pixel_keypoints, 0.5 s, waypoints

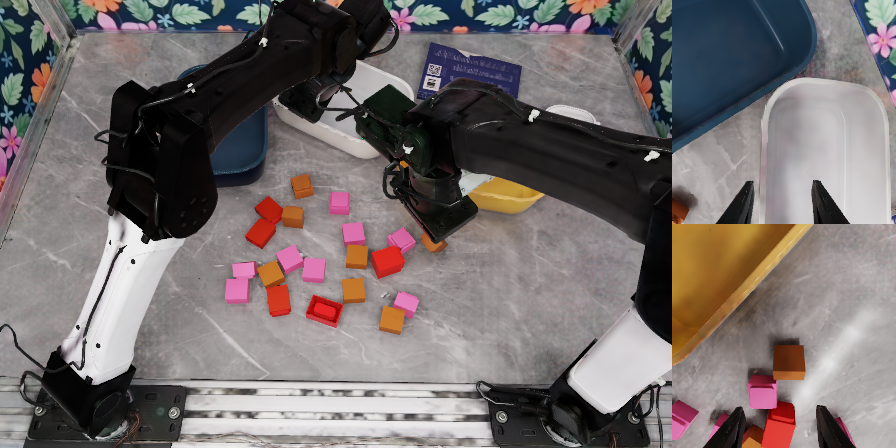R 140 -8 696, 18 34 92, 54 75 -38, 50. L -54 -209 788, -27 -3 96, 49 -87 11, 42. Camera 701, -1 -48 -88

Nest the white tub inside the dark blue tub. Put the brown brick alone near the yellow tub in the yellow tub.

R598444500586474498614525497 L485285506473294505457337502
